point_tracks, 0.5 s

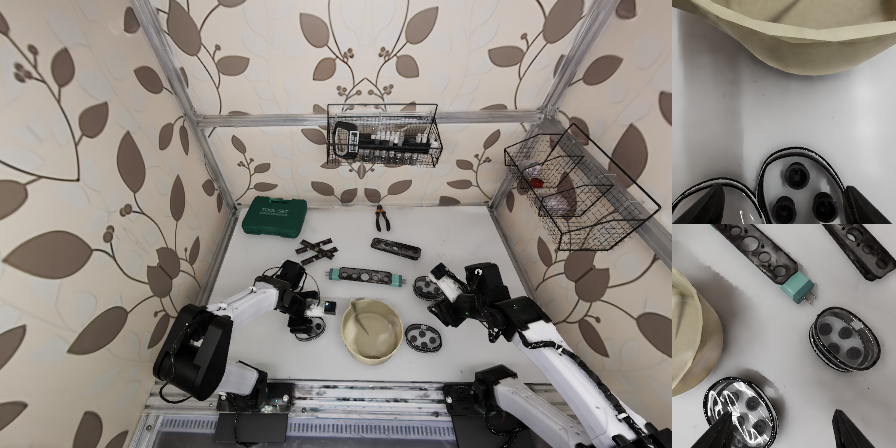R 288 219 778, -32 18 93, 81 -46 37, 61. L -62 293 861, 50 56 66, -12 80 -59, 76. Camera 887, -4 -66 -75
0: (472.8, 306.6, 0.666)
1: (429.4, 310.8, 0.763)
2: (448.8, 294.6, 0.793)
10: (292.8, 304.6, 0.782)
11: (313.5, 335.0, 0.833)
12: (318.5, 303.9, 0.889)

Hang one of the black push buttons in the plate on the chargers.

0: (472.8, 306.6, 0.666)
1: (429.5, 310.7, 0.763)
2: (448.7, 294.7, 0.792)
10: (295.0, 305.5, 0.793)
11: (314.6, 334.8, 0.845)
12: (320.4, 308.2, 0.894)
